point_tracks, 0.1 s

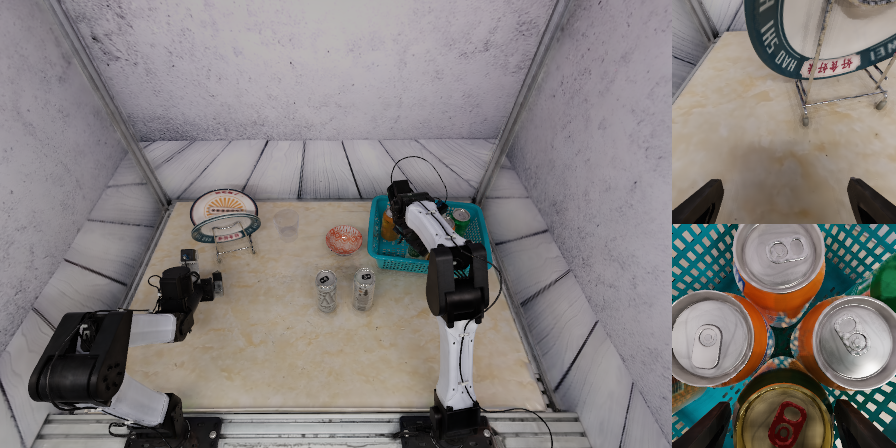R 250 51 990, 42 37 83, 57 61 -55, 73. L -390 150 958, -12 -31 94, 99 -4 12, 88. Camera 884, -1 -66 -75
0: (410.8, 226.8, 0.890)
1: (409.4, 231.5, 1.016)
2: (431.6, 251.6, 0.964)
10: (188.3, 297.8, 0.845)
11: (220.0, 274.8, 0.964)
12: (180.9, 277.2, 0.952)

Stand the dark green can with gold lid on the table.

0: (410.5, 228.2, 0.893)
1: (408.9, 232.9, 1.019)
2: (431.6, 252.8, 0.966)
10: (188.3, 297.7, 0.845)
11: (219.9, 274.8, 0.964)
12: (180.8, 277.1, 0.952)
